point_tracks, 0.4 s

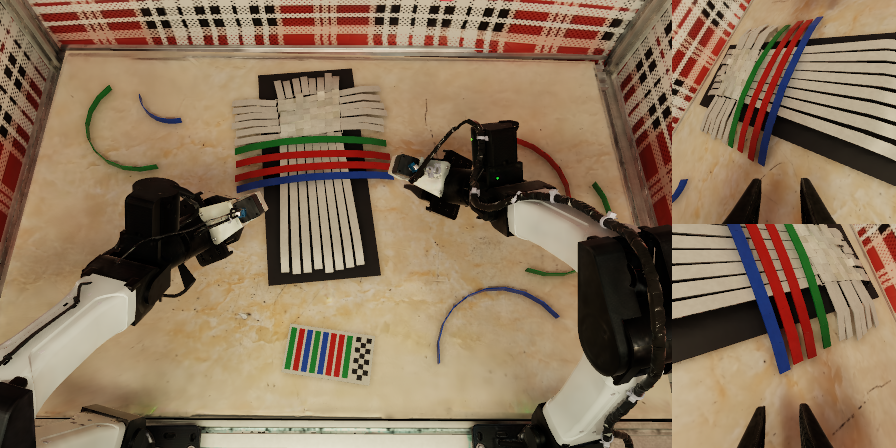R 136 -77 906, -59 -17 79, 29 -96 1, 26. L -158 -19 828, 48 -35 80, 43 89 13, 26. Camera 859, 1 -40 -92
0: (468.4, 187.8, 0.812)
1: (410.2, 192.6, 0.906)
2: (417.8, 167.5, 0.907)
10: (183.0, 240.1, 0.731)
11: (243.7, 225.0, 0.831)
12: (230.5, 199.1, 0.825)

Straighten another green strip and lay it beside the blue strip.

0: (481.8, 192.9, 0.787)
1: (423.1, 198.8, 0.885)
2: (437.6, 178.2, 0.895)
10: (198.2, 274.0, 0.677)
11: (255.1, 254.2, 0.783)
12: (233.2, 233.3, 0.785)
